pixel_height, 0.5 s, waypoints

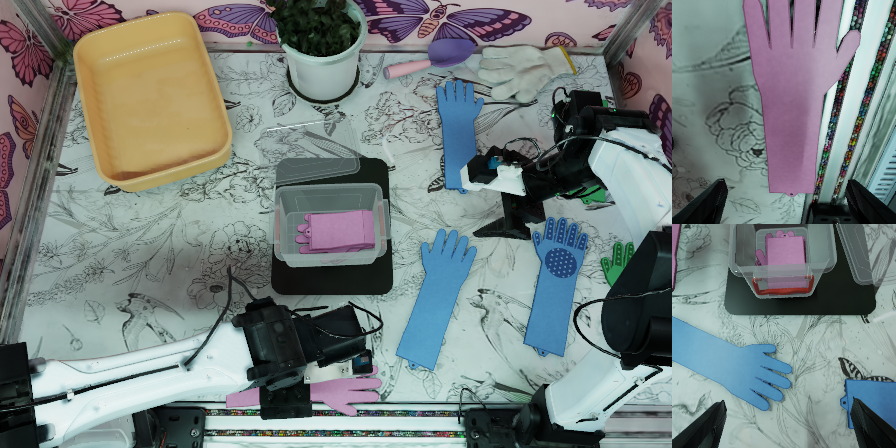R 233 737 333, -64 76 -2, -3 0 100, 91. L -64 780 78, 0 100 -1, 5 -1 -100, 86. Camera 864, 1 93 38, 100 -1 0

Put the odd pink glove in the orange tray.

R478205127500501499501 L285378083501498500501
